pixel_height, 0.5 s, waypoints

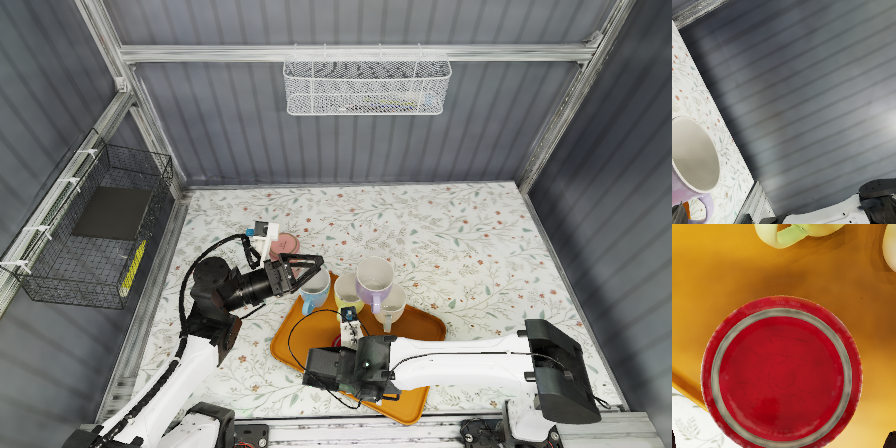R 29 778 251, -7 89 45, 99 0 15, 97. L -45 586 371, 93 -4 36, 12 -90 -42, 97. Camera 882, -1 78 63, 100 1 0

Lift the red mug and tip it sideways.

R349355059500500500501 L315266296500500500499
